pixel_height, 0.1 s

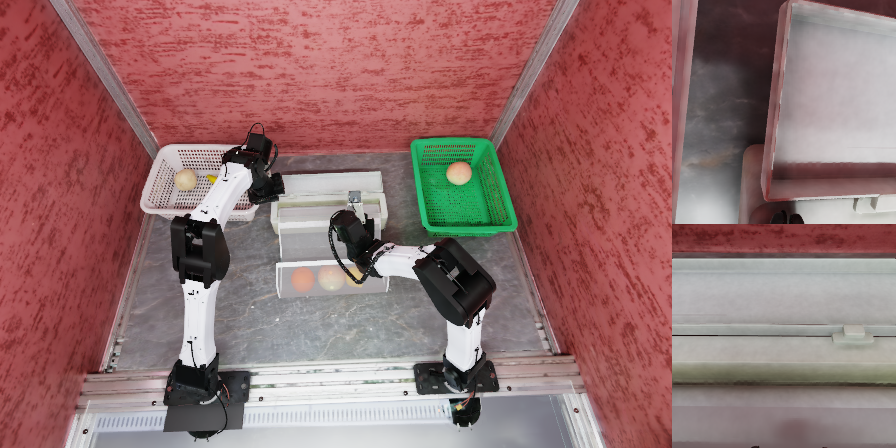R 52 859 556, -2 45 89, 100 -5 4, 22. L -180 858 615, 18 95 27, 96 -23 16, 0. Camera 948, 0 85 52, 100 0 0

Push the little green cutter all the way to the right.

R366215087501501500495 L275206062488496516500
